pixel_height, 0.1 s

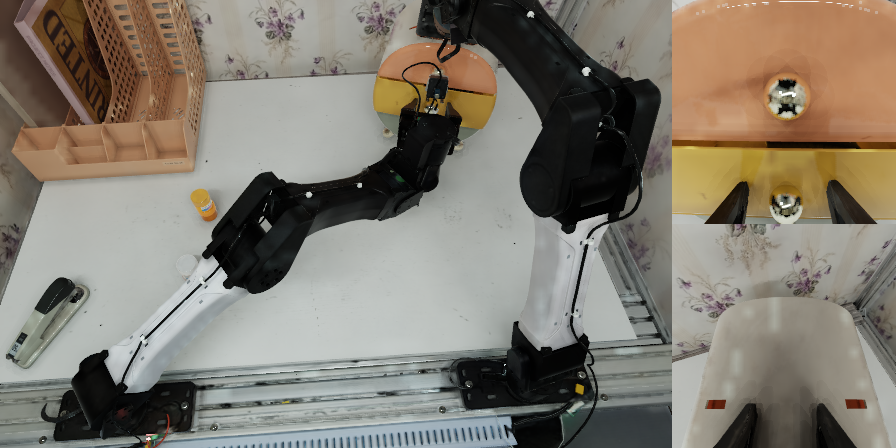R 194 453 688, 19 62 76, 97 1 -25, 40. L 176 573 613, 22 7 97, 98 -2 -22, 54. Camera 718, -1 85 53, 100 1 0

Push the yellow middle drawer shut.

R448031252495499500501 L431105136498502505501
